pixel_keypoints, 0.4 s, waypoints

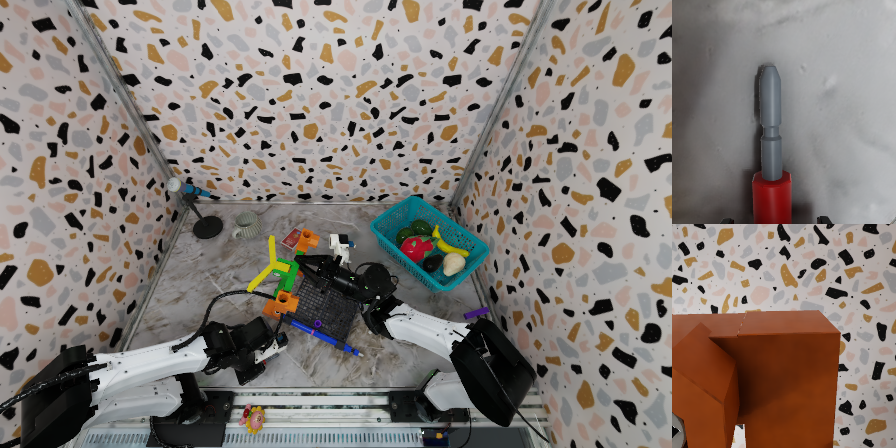R -86 88 673, -91 -41 4, -21 53 82, 16. L -223 398 797, 12 59 80, 51 66 -56, 36. Camera 889, 1 -64 -76

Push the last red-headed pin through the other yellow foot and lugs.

R510586499465552509463558491 L407696507428725504420693510
